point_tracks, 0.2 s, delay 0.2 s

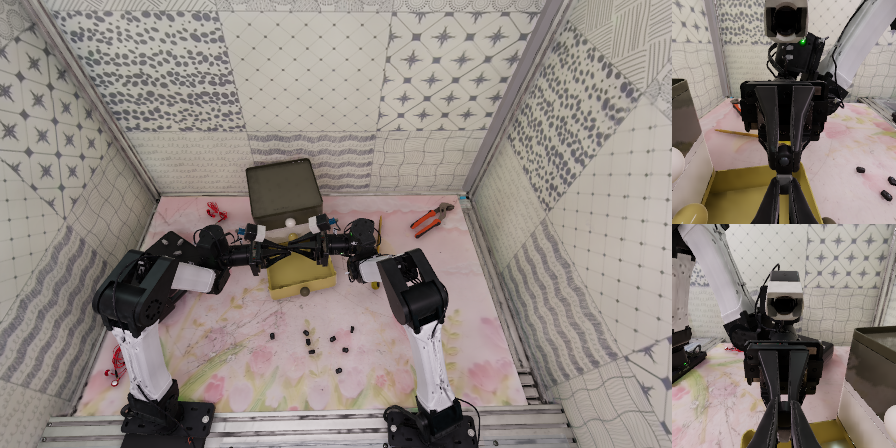R -113 58 859, -99 3 -13, -10 -79 61, 11. L -134 74 876, 99 -8 8, 11 78 -61, 9. Camera 908, 1 -61 -79
0: (338.2, 244.5, 0.875)
1: (293.1, 250.9, 0.850)
2: (292.9, 241.2, 0.868)
10: (240.5, 255.6, 0.867)
11: (286.1, 256.2, 0.868)
12: (285.9, 247.2, 0.885)

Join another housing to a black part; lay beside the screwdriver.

0: (338.2, 244.4, 0.874)
1: (293.1, 249.1, 0.853)
2: (292.9, 242.8, 0.865)
10: (240.5, 255.9, 0.867)
11: (286.2, 260.1, 0.861)
12: (285.8, 243.8, 0.893)
